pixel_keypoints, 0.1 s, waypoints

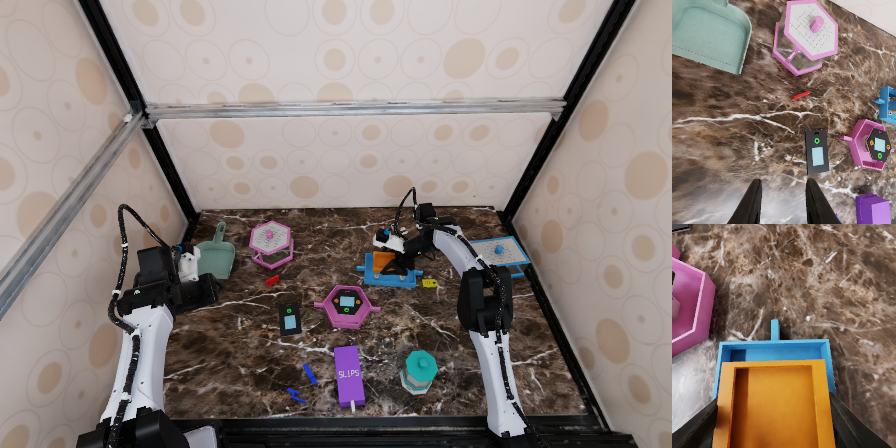R 150 117 1050, -69 44 57, 11 -73 68, 70. L -292 157 819, 23 7 97, 92 -34 -19, 29. Camera 907, -1 -67 -74

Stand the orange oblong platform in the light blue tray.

R580535502548567514548548489 L347607500388593501373602499
